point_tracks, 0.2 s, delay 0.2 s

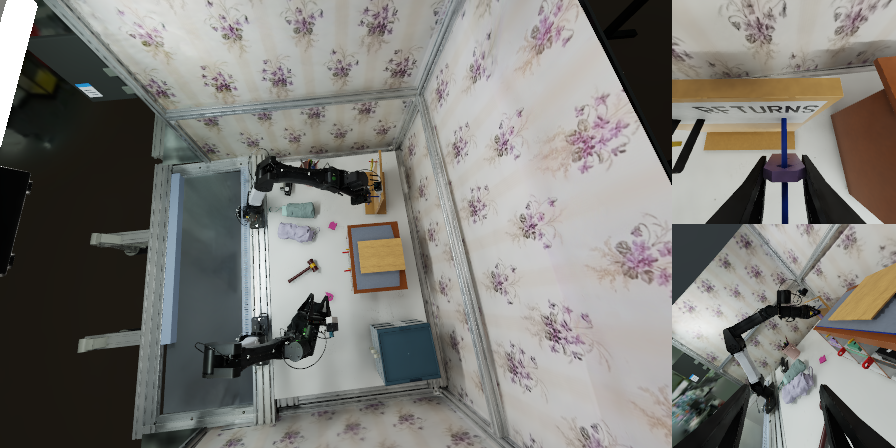R -63 271 978, 24 -95 18, 67 30 68, 67. L 145 -118 1189, 66 21 72, 0 96 -28, 33. Camera 1279, 0 -27 -96
0: (310.3, 331.8, 0.957)
1: (309.9, 296.8, 0.948)
2: (327.0, 299.3, 1.008)
10: (351.9, 189.4, 1.102)
11: (368.8, 203.1, 1.181)
12: (368.4, 191.8, 1.196)

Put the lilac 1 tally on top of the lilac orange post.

0: (312.7, 329.4, 0.960)
1: (313.5, 294.4, 0.952)
2: (330.1, 297.7, 1.012)
10: (340.6, 188.7, 1.097)
11: (358.0, 201.4, 1.179)
12: (357.7, 192.7, 1.191)
